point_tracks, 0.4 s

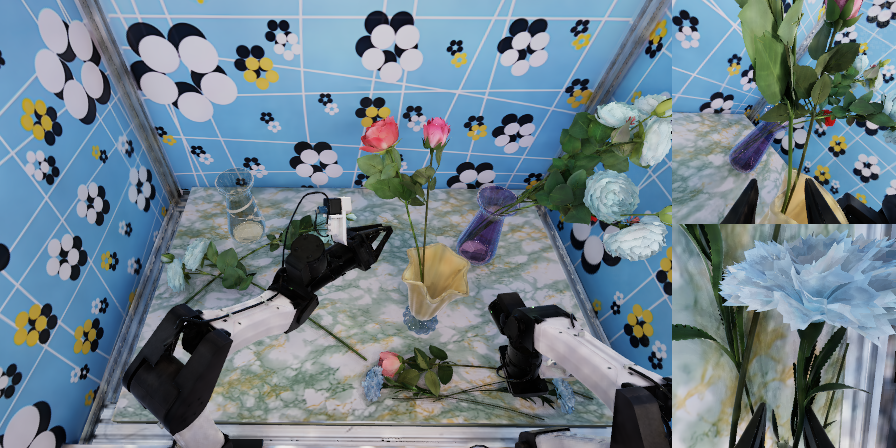R 392 347 819, 25 72 65, -2 68 -74, 25. L 93 13 780, 81 -50 31, 41 11 -90, 33. Camera 888, 0 -64 -77
0: (523.5, 359.5, 0.741)
1: (516.4, 376.8, 0.836)
2: (523.3, 397.7, 0.803)
10: (333.9, 261.7, 0.743)
11: (388.9, 232.0, 0.756)
12: (375.2, 228.7, 0.804)

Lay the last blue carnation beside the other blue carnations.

0: (524.4, 361.6, 0.739)
1: (518.3, 381.0, 0.831)
2: (525.6, 402.2, 0.796)
10: (333.5, 261.2, 0.738)
11: (389.0, 230.8, 0.748)
12: (375.4, 227.1, 0.797)
